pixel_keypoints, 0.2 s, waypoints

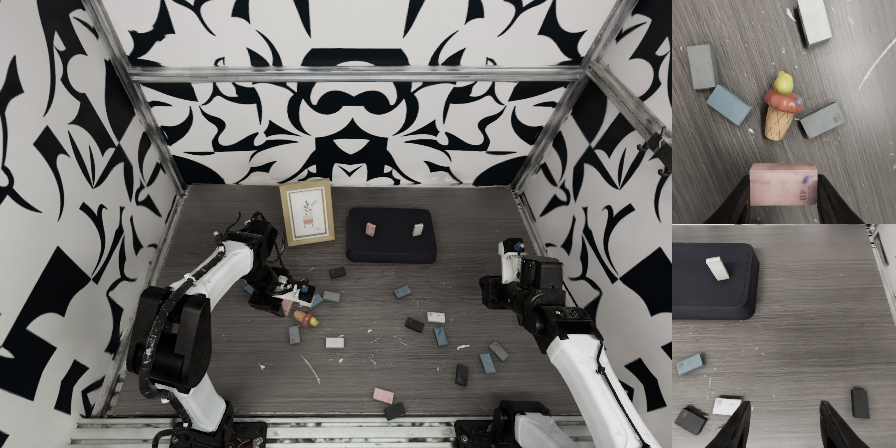R 363 134 825, 0 -12 99, 100 1 0, 46. L -129 199 888, 31 64 70, -29 76 -58, 43. Camera 900, 1 -62 -79

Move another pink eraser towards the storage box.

R684612500645587500670587500 L442577497459630501465602496
